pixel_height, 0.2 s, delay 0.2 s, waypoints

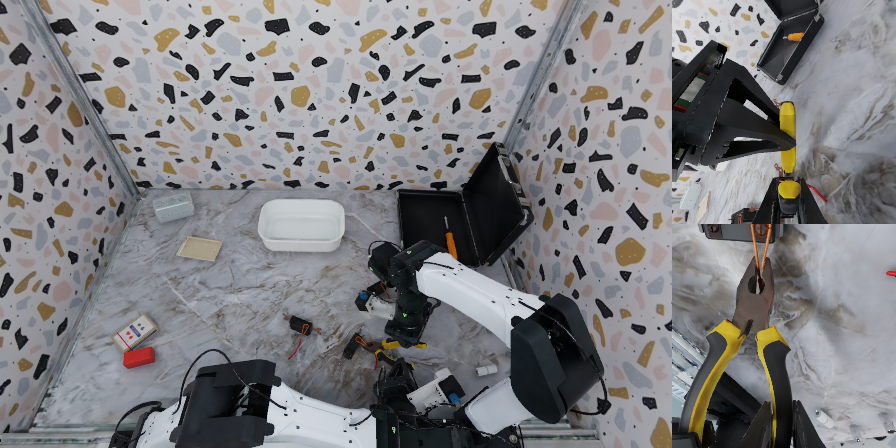R 169 750 326, 8 99 -14, 49 8 87, 14. L 154 740 267, 22 32 92, 53 75 -39, 14. Camera 855, 2 75 66, 100 -3 0

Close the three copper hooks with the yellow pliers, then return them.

R406339107504511499486 L403362115497501502486
